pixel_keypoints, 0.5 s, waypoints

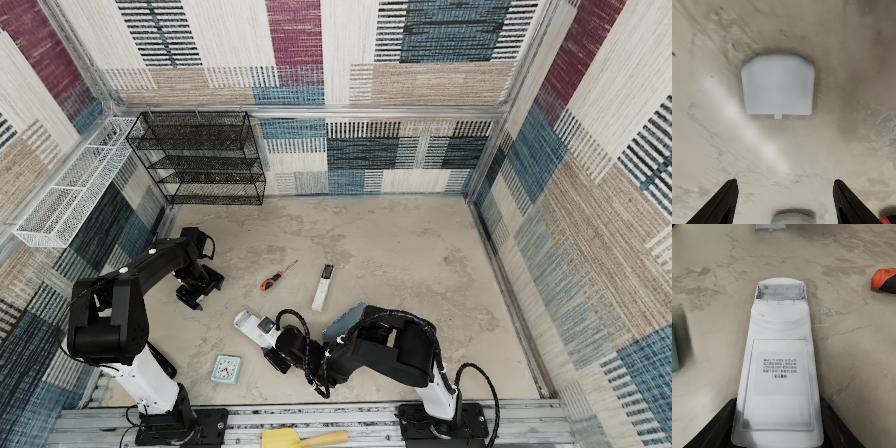R -175 323 871, -68 0 73, 56 -64 53, 54. L -371 213 921, 1 63 77, 52 -66 53, 68. Camera 890, -1 -64 -77

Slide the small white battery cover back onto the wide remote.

R463694500430688505444662494 L343565527370580525346616521
